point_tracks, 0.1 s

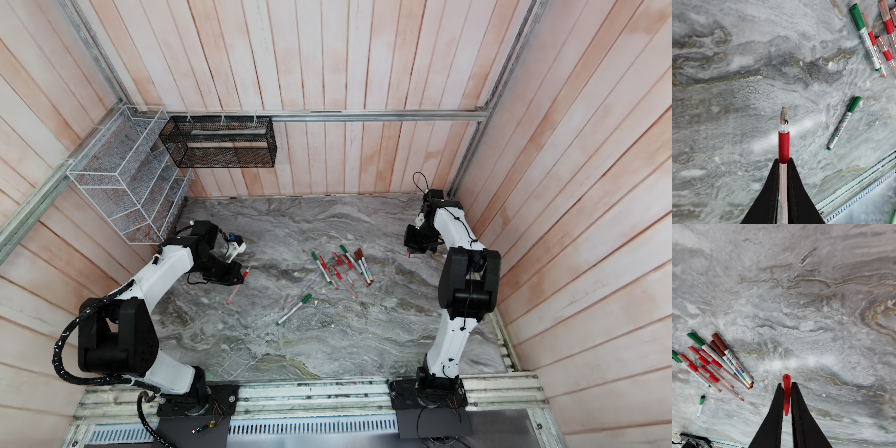R 249 86 950, -19 50 85, 94 35 0, 9. L -297 174 875, 34 48 81, 91 3 -41, 9. Camera 889, 0 -63 -78
0: (427.2, 232.8, 0.849)
1: (406.6, 248.3, 0.950)
2: (414.7, 251.3, 0.950)
10: (212.2, 266.5, 0.778)
11: (242.9, 281.1, 0.869)
12: (235.7, 280.0, 0.881)

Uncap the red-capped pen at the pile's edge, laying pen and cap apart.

0: (438.2, 238.5, 0.873)
1: (424.5, 259.7, 0.965)
2: (430.3, 259.9, 0.965)
10: (198.1, 267.6, 0.800)
11: (220.5, 278.5, 0.908)
12: (214.5, 278.4, 0.909)
